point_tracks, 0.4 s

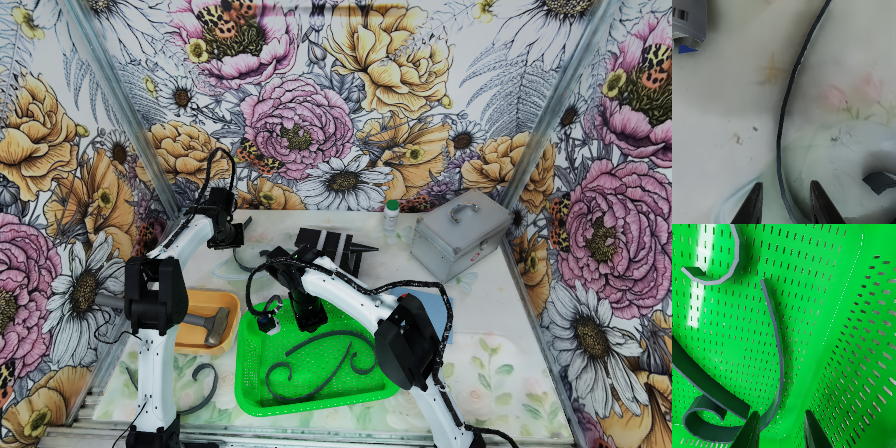R -64 245 834, 1 69 73, -36 -67 64, 28. L -323 59 1061, -4 31 95, 99 -10 8, 31. Camera 877, -1 -68 -73
0: (306.4, 297.8, 0.747)
1: (313.1, 332.2, 0.819)
2: (307.0, 315.5, 0.850)
10: (221.9, 231.9, 0.947)
11: (240.8, 242.1, 1.063)
12: (224.3, 243.8, 1.059)

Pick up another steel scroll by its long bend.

0: (308.5, 288.9, 0.716)
1: (315.9, 325.5, 0.788)
2: (309.5, 308.0, 0.819)
10: (225.5, 237.7, 0.991)
11: (242.7, 247.9, 1.106)
12: (227.0, 249.4, 1.101)
